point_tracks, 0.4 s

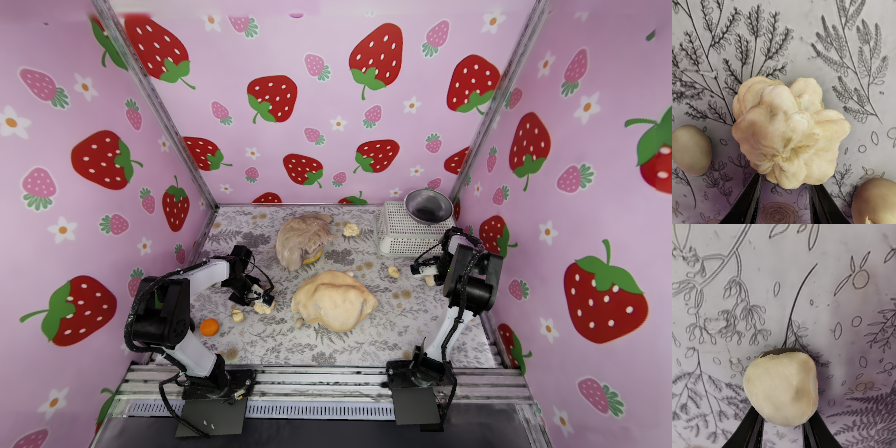R 390 215 959, 5 65 76, 8 -76 64, 28. L -300 279 922, 15 65 74, -40 73 -56, 35. Camera 899, -2 -64 -77
0: (446.9, 263.6, 0.867)
1: (439.2, 285.9, 0.943)
2: (436.9, 274.6, 0.974)
10: (240.2, 284.5, 0.833)
11: (249.9, 306.7, 0.907)
12: (258.6, 293.4, 0.937)

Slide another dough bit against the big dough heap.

0: (435.8, 267.0, 0.856)
1: (422.9, 289.2, 0.930)
2: (420.0, 277.8, 0.961)
10: (240.9, 289.7, 0.830)
11: (257.7, 313.4, 0.891)
12: (265.0, 299.6, 0.922)
